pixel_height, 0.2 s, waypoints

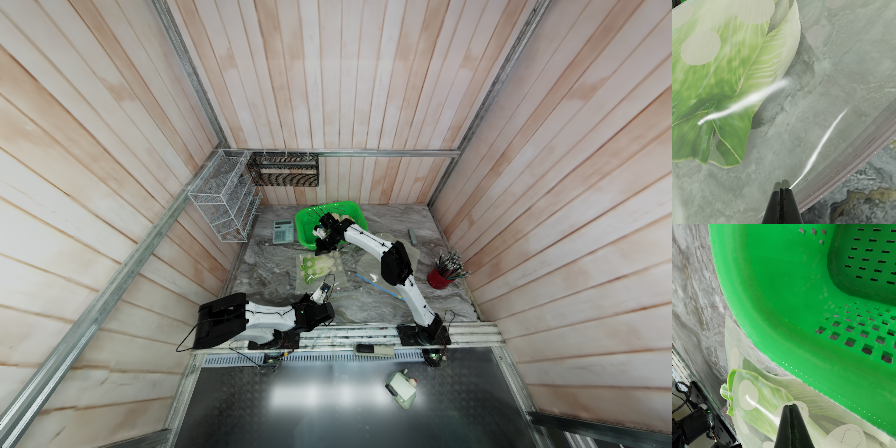R -89 798 467, -59 80 -12, 71 59 40, 0. L -94 862 301, 4 60 80, 80 46 -38, 0. Camera 886, 0 77 63, 100 0 0

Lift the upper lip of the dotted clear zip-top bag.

R318256076497500495500 L314288071508508512500
